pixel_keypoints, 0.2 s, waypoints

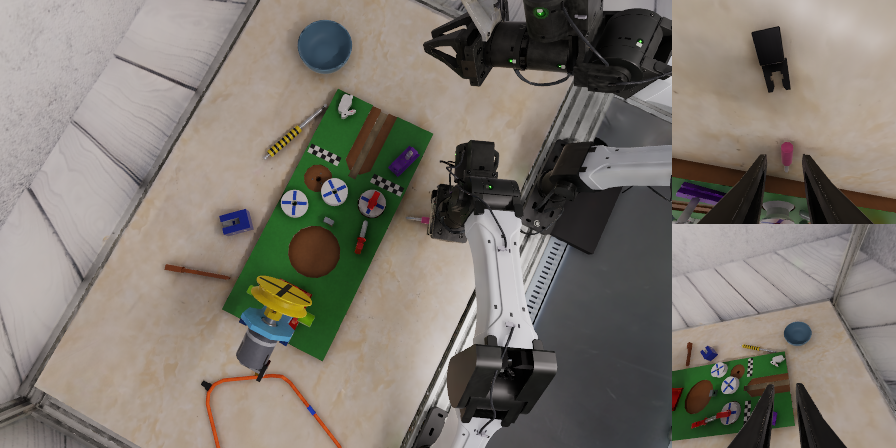R 150 -274 605, -74 -31 60, 55 -79 26, 24. L 206 -11 819, -7 11 99, -15 98 -12, 35. Camera 845, 0 -13 -99

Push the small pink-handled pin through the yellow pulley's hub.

R680234500594241501606214499 L620482522597516517601473519
